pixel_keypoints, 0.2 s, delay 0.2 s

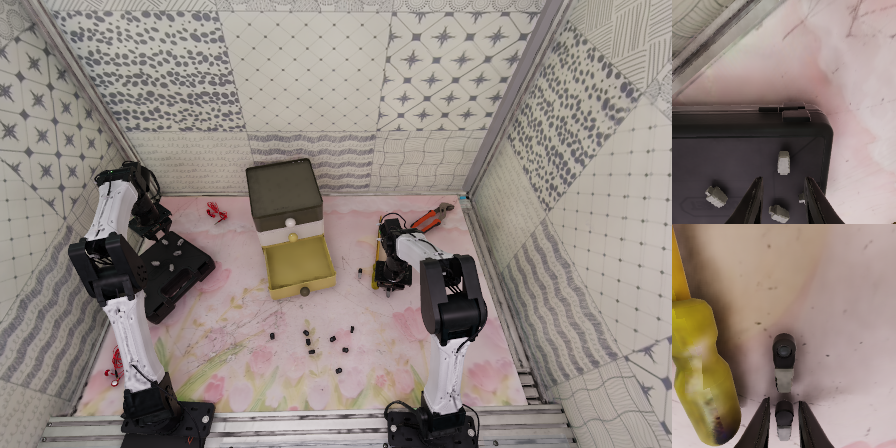R 159 189 982, -1 61 79, 99 12 -8, 22. L -526 34 979, -8 57 82, 56 -65 51, 31. Camera 908, 1 -61 -79

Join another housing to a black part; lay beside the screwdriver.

R560560486548589487559592487 L310481500334508502318528498
